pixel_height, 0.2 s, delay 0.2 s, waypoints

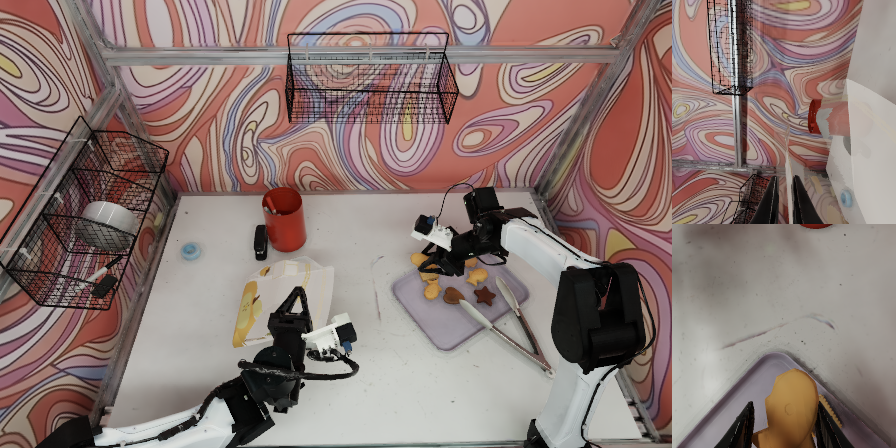R 203 767 517, -65 75 15, 28 6 96, 43. L -75 652 369, 10 -2 99, 7 100 2, 11. Camera 890, -1 77 64, 100 1 0

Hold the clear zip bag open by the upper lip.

R406259178502496500457 L299294238499500501489
